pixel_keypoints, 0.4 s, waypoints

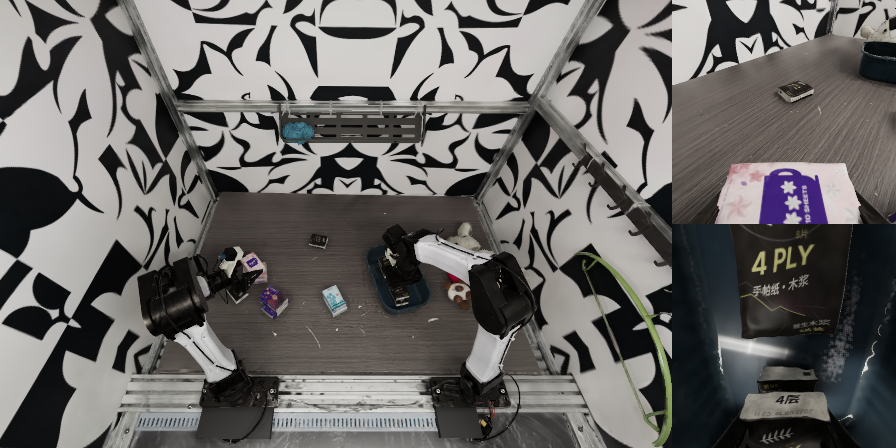R 200 198 926, -2 61 79, 97 -18 17, 38. L -271 133 933, 74 -34 58, 65 60 -47, 64. Camera 897, 1 -62 -78

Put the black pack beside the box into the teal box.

R569567511549599505573590511 L383586507425573507414551503
